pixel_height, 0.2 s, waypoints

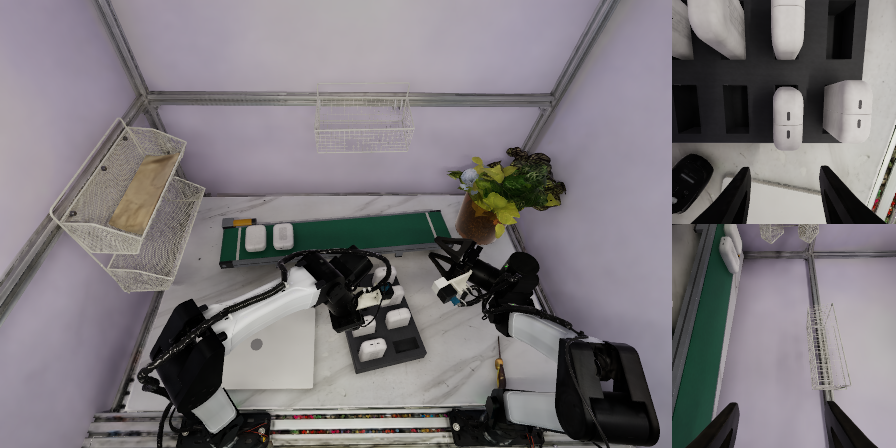R 255 659 467, -79 1 62, 0 -100 2, 61. L 48 755 337, 30 95 8, 21 1 -98, 47. Camera 887, 1 77 64, 100 -1 0

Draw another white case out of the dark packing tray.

R437250229500500500499 L358321091502500498501
